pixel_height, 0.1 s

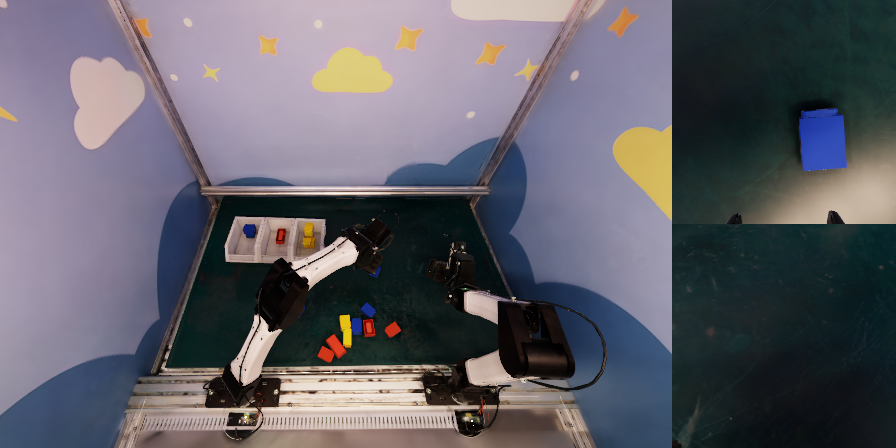R 393 846 486, 20 62 76, 97 1 -26, 97. L 106 822 487, 18 93 33, 86 1 -51, 39. Camera 908, 0 78 63, 100 0 0

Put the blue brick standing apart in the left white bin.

R447267063500500500500 L372266083499507499499
